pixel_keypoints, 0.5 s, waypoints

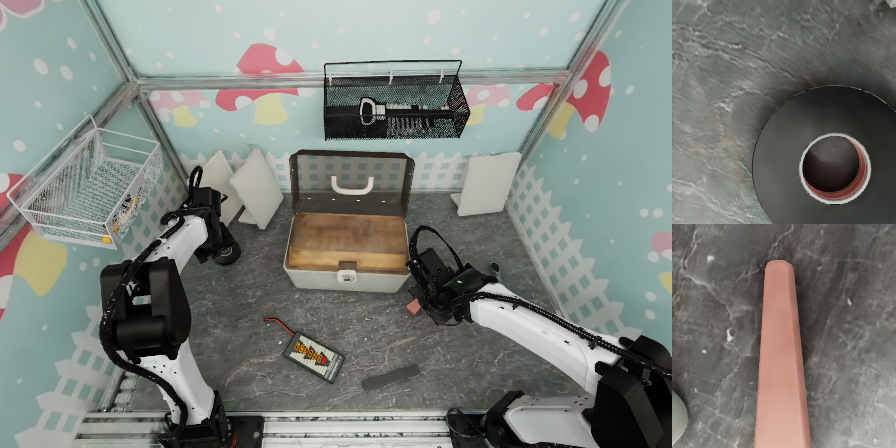R 236 194 759, 11 27 96, 61 74 -28, 54. L -352 72 860, -28 33 90, 76 -50 41, 57. Camera 795, 0 -63 -77

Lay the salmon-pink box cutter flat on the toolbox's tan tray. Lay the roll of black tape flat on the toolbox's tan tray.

R594607566577595554594624559 L377523560390532549370550554
